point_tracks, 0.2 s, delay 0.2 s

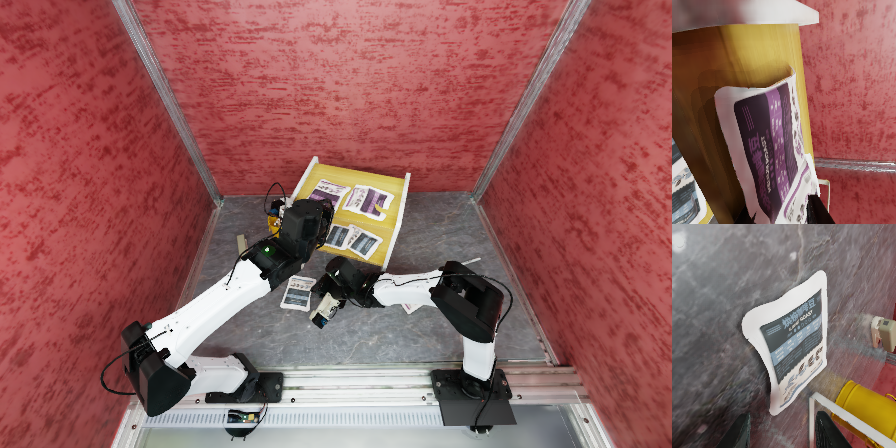R -57 219 865, -65 25 72, -66 -65 -37, 34. L -25 -43 697, 28 -53 80, 23 -78 -59, 25. Camera 863, -1 -64 -77
0: (343.4, 289.8, 0.779)
1: (323.9, 297.2, 0.875)
2: (312.2, 287.7, 0.855)
10: (309.7, 233.0, 0.601)
11: (328.2, 200.1, 0.684)
12: (324.5, 214.2, 0.710)

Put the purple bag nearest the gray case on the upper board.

0: (343.4, 289.8, 0.779)
1: (323.9, 297.3, 0.875)
2: (312.1, 287.6, 0.855)
10: (309.6, 232.2, 0.599)
11: (327.9, 198.3, 0.680)
12: (324.5, 212.8, 0.708)
